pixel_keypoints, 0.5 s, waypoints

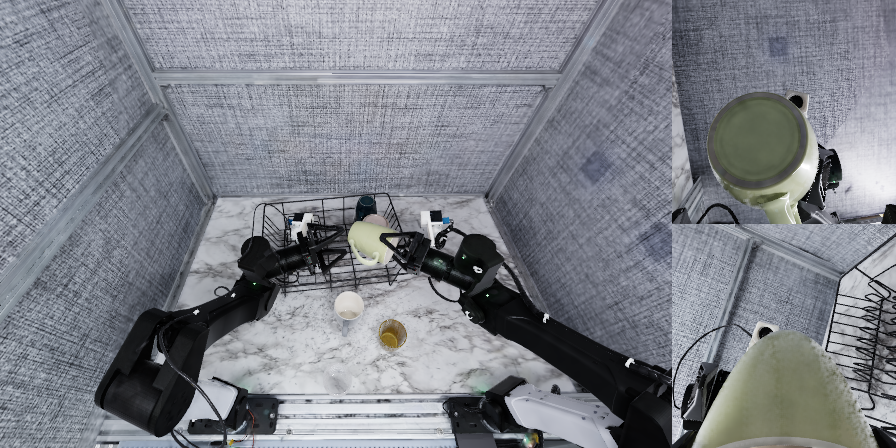R 120 46 624, -85 -36 40, 27 35 90, 81. L 9 44 627, 95 -31 11, -10 -58 -81, 95. Camera 795, 0 -64 -77

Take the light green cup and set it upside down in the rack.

R603562499550523531553534472 L482543530529496523530535531
